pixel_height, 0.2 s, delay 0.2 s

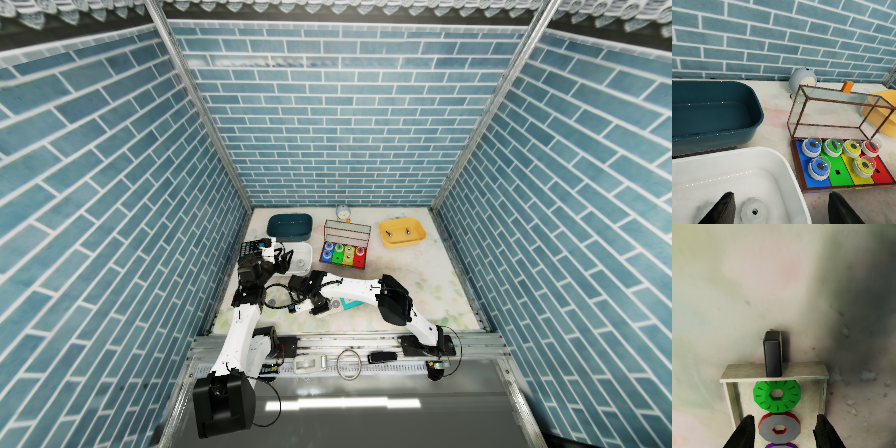R -66 848 249, -2 100 1, -31 -2 95, 37. L -199 680 412, 41 27 87, 90 -26 -35, 55. Camera 891, 1 77 63, 100 -1 0

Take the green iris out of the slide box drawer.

R319307041499499499499 L286251211500500500501
